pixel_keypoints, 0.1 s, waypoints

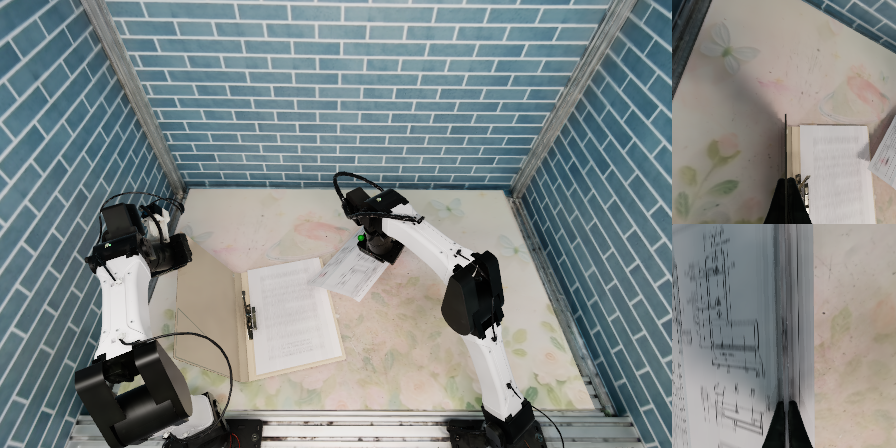R 126 86 943, 20 44 87, 81 42 -40, 2. L -346 68 832, 14 2 99, 92 -37 -12, 3. Camera 896, 1 -63 -78

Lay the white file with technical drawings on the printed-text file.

R530539459527559467532561474 L318549500354542501348545499
